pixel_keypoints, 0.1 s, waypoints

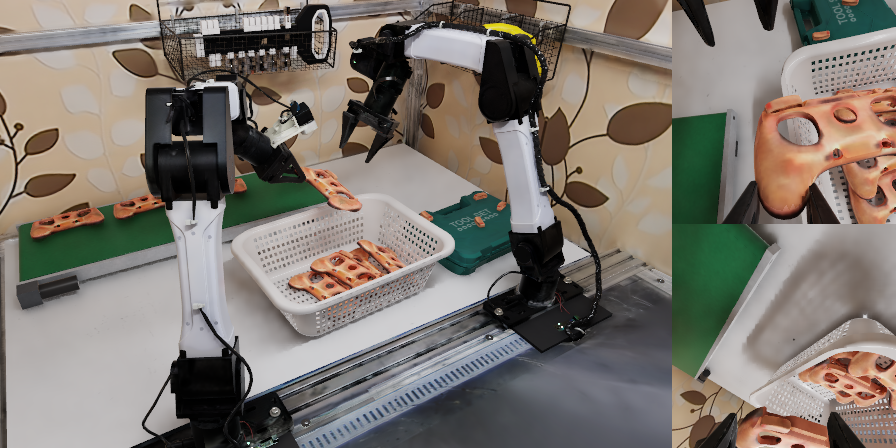R 42 -155 1084, -43 85 31, 84 50 -21, 57. L -76 -98 1001, 65 36 67, 40 58 -71, 28. Camera 634, -1 -85 -52

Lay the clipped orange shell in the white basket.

R562316489523388489561408504 L407404459450474464446467446
